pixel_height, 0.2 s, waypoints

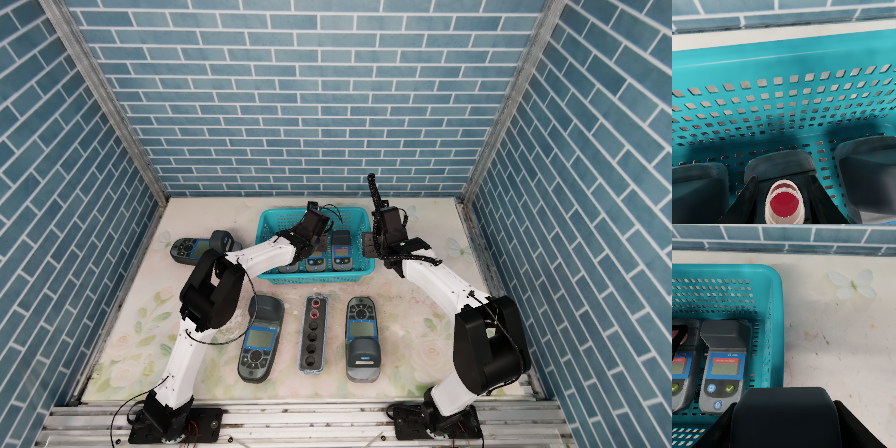R 129 730 555, -6 71 70, 100 1 8, 64. L -59 828 647, 8 68 72, 100 -1 -9, 37. Camera 890, 1 76 64, 100 -1 0

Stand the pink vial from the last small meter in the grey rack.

R378241161499500499489 L314237058499502501499
